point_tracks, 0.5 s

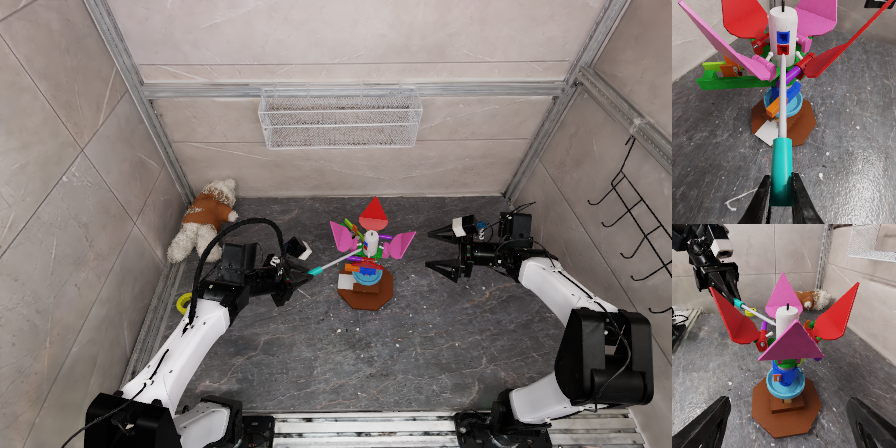R 232 60 808, -96 -7 28, 24 -75 61, 86. L -72 121 792, 75 -1 66, 50 66 -56, 14. Camera 897, 0 -64 -77
0: (486.6, 253.9, 0.774)
1: (431.1, 267.4, 0.775)
2: (433.9, 232.2, 0.840)
10: (259.8, 281.9, 0.712)
11: (308.8, 280.9, 0.782)
12: (302.3, 270.1, 0.801)

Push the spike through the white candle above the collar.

0: (486.5, 253.8, 0.774)
1: (431.1, 267.3, 0.776)
2: (433.8, 232.2, 0.841)
10: (266.0, 279.8, 0.712)
11: (312.8, 276.8, 0.787)
12: (308.8, 270.6, 0.798)
